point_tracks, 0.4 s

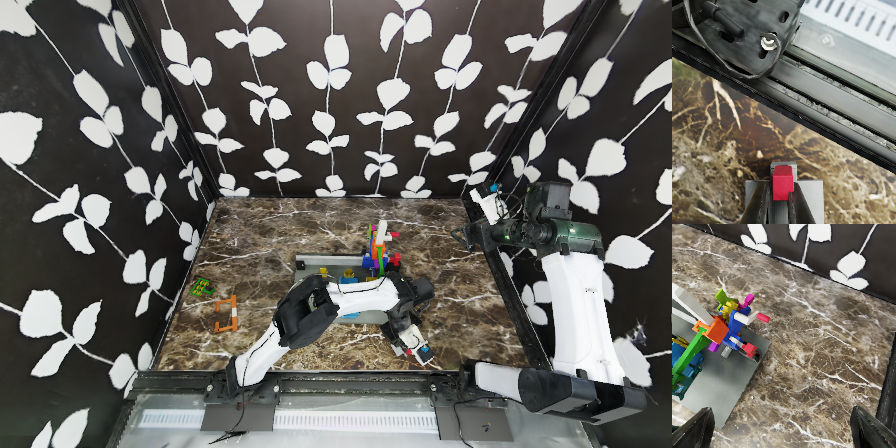R 339 10 693, -34 -6 94, 90 -33 30, 87. L 199 352 780, 26 88 41, -88 39 -28, 11. Camera 883, 1 -63 -77
0: (514.2, 232.4, 0.580)
1: (453.1, 235.1, 0.677)
2: (484.6, 221.2, 0.709)
10: (398.5, 316.0, 0.731)
11: (401.2, 349.8, 0.775)
12: (409.9, 344.1, 0.784)

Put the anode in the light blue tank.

0: (515.6, 233.6, 0.572)
1: (456.9, 234.0, 0.670)
2: (480.8, 223.8, 0.697)
10: (388.2, 280.1, 0.663)
11: (410.5, 311.1, 0.707)
12: (415.3, 305.1, 0.711)
